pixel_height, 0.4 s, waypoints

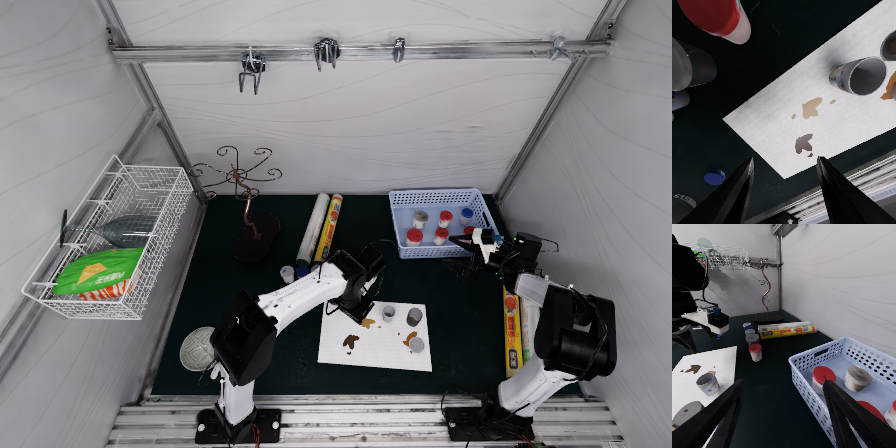R 318 735 483, -90 9 43, 43 1 90, 79. L 35 812 342, 7 100 7, 78 -1 -63, 66. Camera 905, -1 78 62, 100 1 0

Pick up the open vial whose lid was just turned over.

R450250170500500500501 L392305104507503495501
